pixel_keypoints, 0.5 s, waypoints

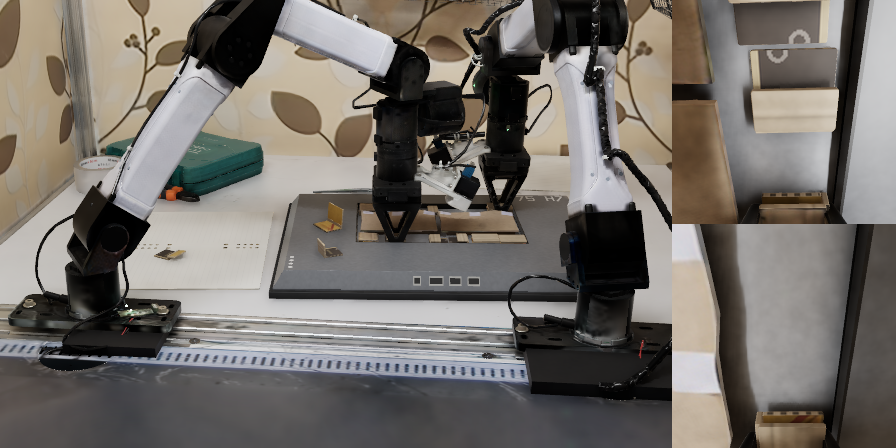R 254 -32 1420, -1 94 35, 3 -35 94, 26. L 86 14 1314, 1 93 36, -4 36 -93, 28. Camera 534, 0 -93 -37

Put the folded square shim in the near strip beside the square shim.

R670360501667479502662466499 L559396500557524502556508499
